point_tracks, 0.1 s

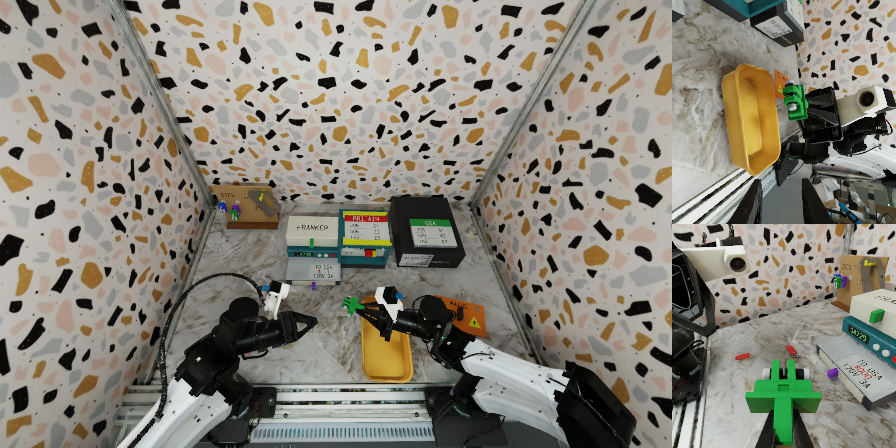R 67 226 736, -94 -17 31, 34 -63 69, 11. L -63 241 678, 84 -3 54, 47 -47 -75, 27. Camera 905, 2 -63 -78
0: (407.3, 322.0, 0.699)
1: (359.7, 314.4, 0.725)
2: (362.9, 304.6, 0.747)
10: (261.9, 334.9, 0.613)
11: (314.3, 320.7, 0.660)
12: (306.6, 324.7, 0.696)

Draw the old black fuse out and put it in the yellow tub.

0: (411.2, 325.7, 0.692)
1: (362.7, 322.2, 0.708)
2: (363.6, 314.9, 0.721)
10: (268.3, 334.5, 0.615)
11: (321.9, 322.8, 0.648)
12: (315.8, 327.8, 0.685)
